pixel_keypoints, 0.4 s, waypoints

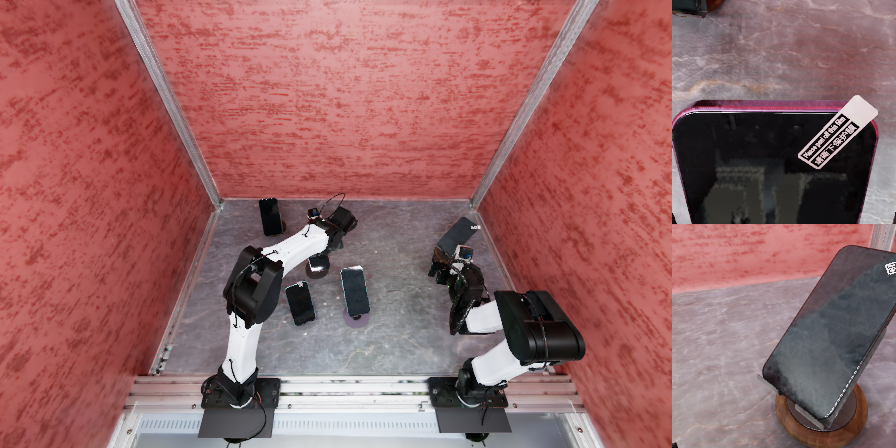R 381 121 907, 15 -57 81, 99 15 -8, 95. L -67 73 935, -28 13 95, 92 -24 31, 95. Camera 877, 1 -64 -77

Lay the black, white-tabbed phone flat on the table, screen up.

R621594500 L488530509496527507465540510
